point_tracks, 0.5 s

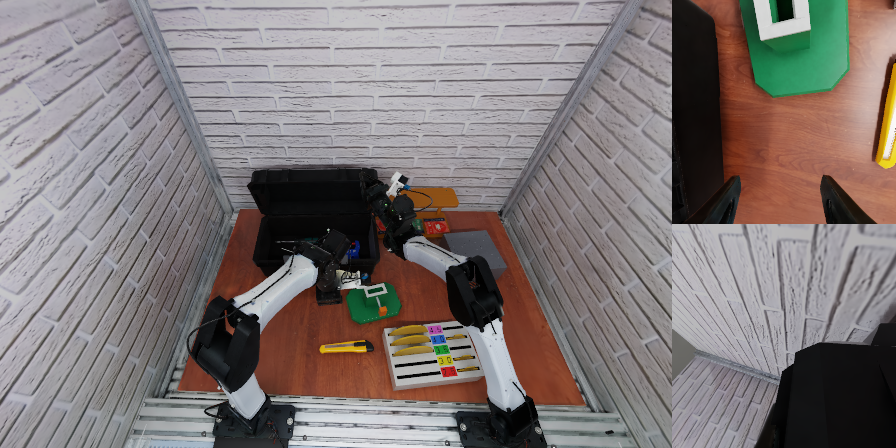R 85 -147 898, -48 -82 32, 0 37 93, 7. L -10 198 844, 15 48 86, 7 86 -50, 57. Camera 894, -2 -65 -76
0: (383.5, 207.6, 0.859)
1: (363.5, 174.9, 0.885)
2: (362.8, 179.3, 0.910)
10: (325.2, 277.9, 0.741)
11: (333.6, 304.0, 0.825)
12: (331.8, 278.5, 0.863)

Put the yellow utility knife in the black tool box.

0: (383.5, 207.6, 0.859)
1: (363.5, 174.9, 0.886)
2: (362.8, 179.2, 0.910)
10: (333.9, 301.3, 0.731)
11: (344.1, 330.0, 0.803)
12: (341.2, 303.4, 0.849)
